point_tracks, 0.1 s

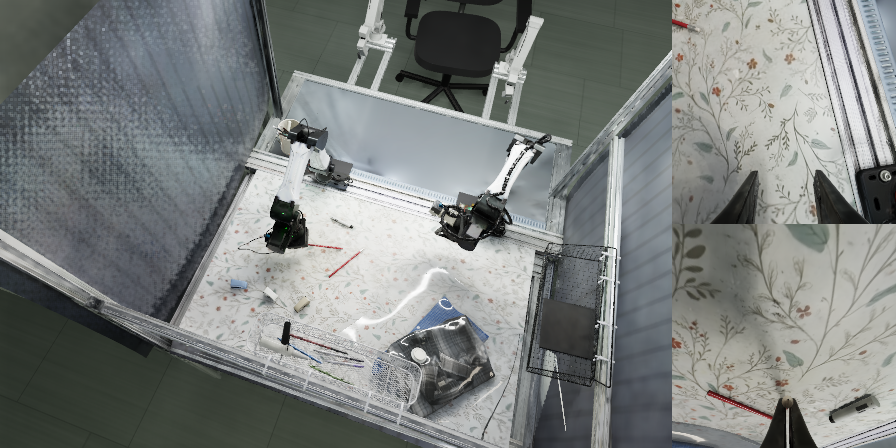R -112 66 1515, 25 43 87, -3 -89 45, 4. L 359 14 1474, -50 12 86, 48 -79 39, 38. Camera 1448, 0 -45 -89
0: (292.5, 228.5, 1.411)
1: (304.0, 245.9, 1.509)
2: (304.1, 239.6, 1.520)
10: (467.5, 223.7, 1.371)
11: (444.0, 221.4, 1.485)
12: (437.5, 234.7, 1.463)

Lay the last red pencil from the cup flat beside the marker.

0: (291.4, 232.0, 1.433)
1: (304.5, 248.5, 1.531)
2: (304.6, 243.2, 1.540)
10: (467.5, 223.7, 1.371)
11: (444.0, 221.3, 1.485)
12: (437.5, 234.6, 1.463)
